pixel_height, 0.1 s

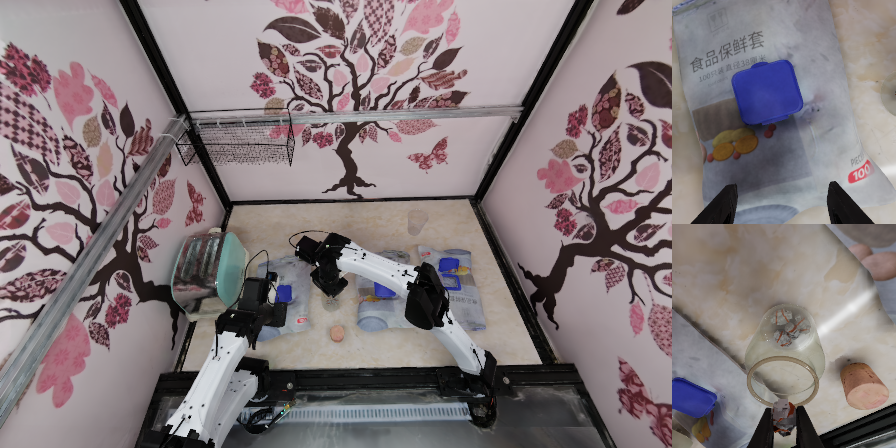R -49 801 385, -9 100 1, 71 7 -70, 15. L -216 811 333, 7 87 49, 99 0 -15, 60. Camera 914, -2 77 64, 100 3 0

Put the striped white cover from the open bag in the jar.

R329289119503504498493 L274309104500500500501
